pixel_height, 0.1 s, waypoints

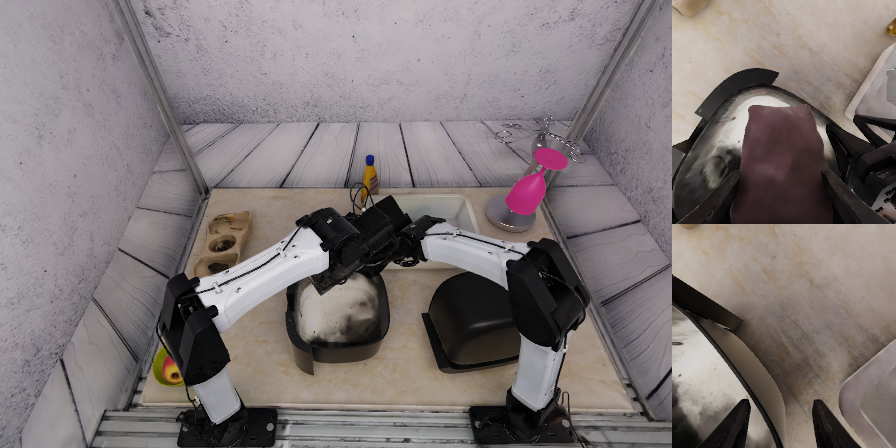R 39 753 524, -48 83 30, 63 8 78, 44. L -33 660 437, -16 89 44, 81 -14 57, 53. Camera 880, -2 76 65, 100 3 0

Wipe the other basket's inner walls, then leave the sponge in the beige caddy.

R368274096491499489499 L327275229502490505460
